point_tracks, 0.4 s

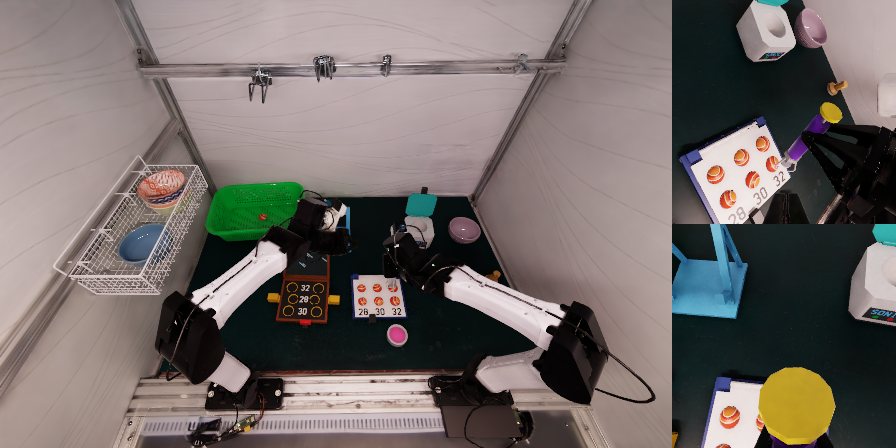R 172 103 814, -8 -8 99, 99 -8 7, 21. L 47 56 763, 75 11 65, 66 -10 -75, 0. Camera 874, -1 -65 -76
0: (406.9, 268.0, 0.695)
1: (386.7, 259.0, 0.813)
2: (400.0, 257.8, 0.816)
10: (319.0, 240.8, 0.685)
11: (355.4, 243.9, 0.755)
12: (350.4, 244.2, 0.770)

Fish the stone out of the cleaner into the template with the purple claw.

0: (422.3, 262.8, 0.733)
1: (406.6, 272.6, 0.843)
2: (412.7, 271.3, 0.845)
10: (319.5, 240.8, 0.684)
11: (356.0, 244.0, 0.754)
12: (351.0, 244.2, 0.769)
